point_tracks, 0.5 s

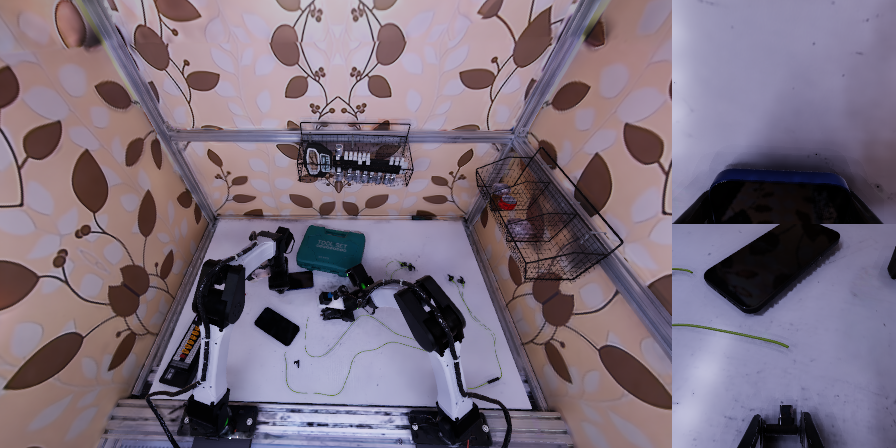R -35 307 903, -80 49 35, -18 -74 64, 18. L -206 215 987, -4 66 75, -16 -74 65, 71. Camera 896, -2 -65 -76
0: (354.7, 300.3, 0.861)
1: (326.7, 319.6, 0.891)
2: (325.0, 309.0, 0.915)
10: (276.8, 264.1, 0.897)
11: (280.4, 271.3, 1.016)
12: (281.0, 293.0, 0.957)

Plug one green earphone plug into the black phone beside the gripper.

0: (354.2, 295.2, 0.851)
1: (324.6, 309.9, 0.891)
2: (324.1, 304.2, 0.904)
10: (276.7, 264.2, 0.895)
11: (281.3, 275.8, 1.001)
12: (279.9, 287.8, 0.969)
